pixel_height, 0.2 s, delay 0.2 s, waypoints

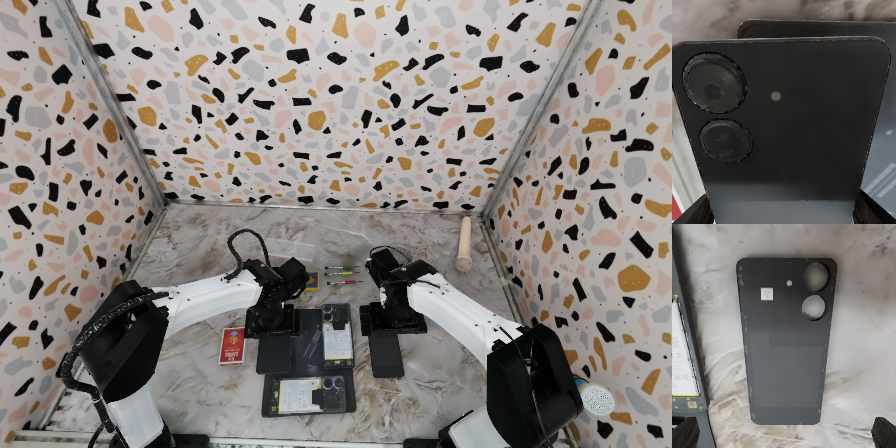R 147 744 342, 0 100 7, 100 -1 6, 100. L -128 781 344, -1 100 1, 100 0 7, 80. Camera 831, 2 74 68, 100 -3 0

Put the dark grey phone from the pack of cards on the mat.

R388329088500500500499 L293330056500498499480
